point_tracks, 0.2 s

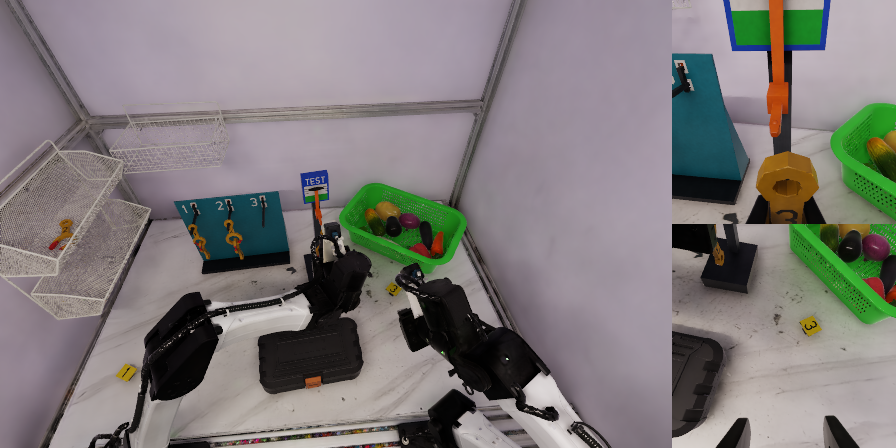R 157 180 655, -18 -4 98, 92 -35 15, 42. L -23 45 787, -25 -61 76, 97 -17 18, 15. Camera 822, -1 -70 -72
0: (440.7, 332.4, 0.537)
1: (398.1, 316.5, 0.650)
2: (424.6, 304.9, 0.660)
10: (338.9, 277.4, 0.696)
11: (333.6, 240.8, 0.790)
12: (319.8, 243.3, 0.784)

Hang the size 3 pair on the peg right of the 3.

0: (440.6, 332.4, 0.537)
1: (398.0, 316.7, 0.650)
2: (424.7, 305.0, 0.660)
10: (323.7, 280.8, 0.667)
11: (318.3, 246.8, 0.767)
12: (310.2, 248.1, 0.763)
